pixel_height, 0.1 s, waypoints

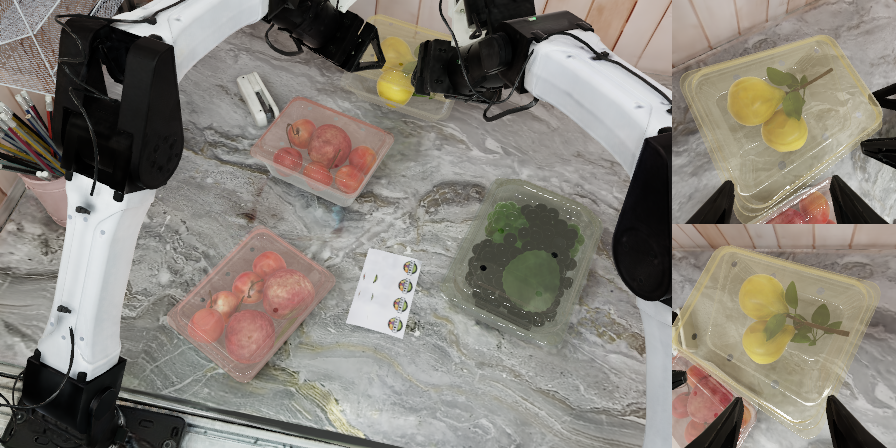R 146 584 615, -25 77 59, 96 26 7, 63. L 38 572 659, 61 74 28, 62 -22 -75, 68. Camera 720, 0 84 54, 100 -1 0

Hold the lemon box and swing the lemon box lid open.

R438075143499496501499 L367052148497503499499
